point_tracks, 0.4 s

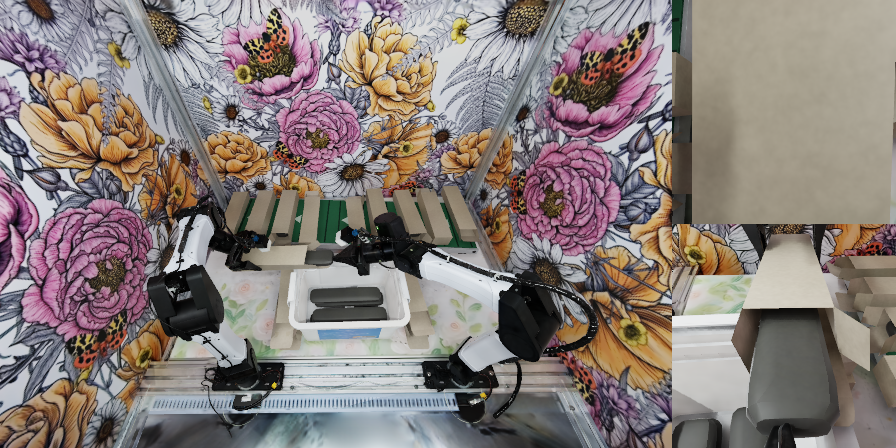R 4 102 755, -91 20 37, 9 -77 63, 0. L -241 107 813, 59 45 67, -7 85 -52, 69. Camera 853, -3 -67 -74
0: (377.2, 252.3, 0.711)
1: (337.2, 261.7, 0.749)
2: (337.8, 255.8, 0.762)
10: (226.2, 242.7, 0.733)
11: (256.4, 271.5, 0.790)
12: (262.6, 245.3, 0.836)

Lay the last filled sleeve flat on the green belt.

0: (352.7, 250.6, 0.718)
1: (315.8, 260.4, 0.763)
2: (316.9, 254.7, 0.776)
10: (228.9, 242.5, 0.733)
11: (259.0, 270.8, 0.790)
12: (265.3, 246.5, 0.832)
